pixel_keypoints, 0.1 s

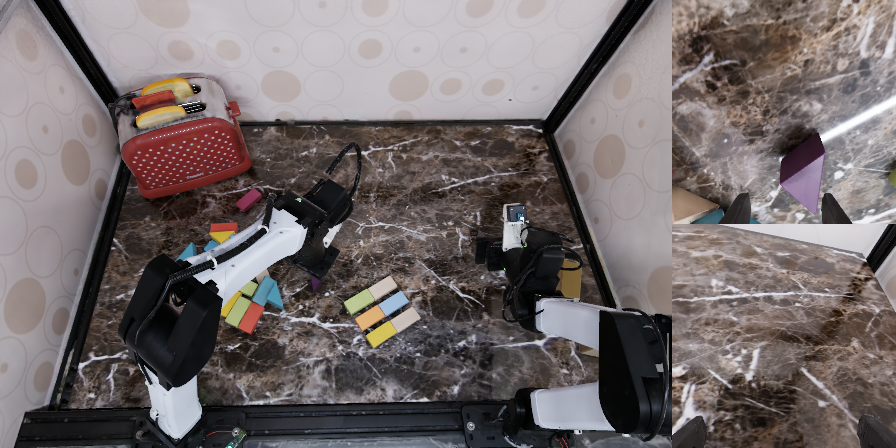R 369 21 873, 9 -53 84, 98 -8 -16, 93. L -48 87 833, 2 40 92, 86 46 -22, 43. Camera 836, 1 -48 -88

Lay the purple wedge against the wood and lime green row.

R682564500637517501694511499 L475531493495573491467550495
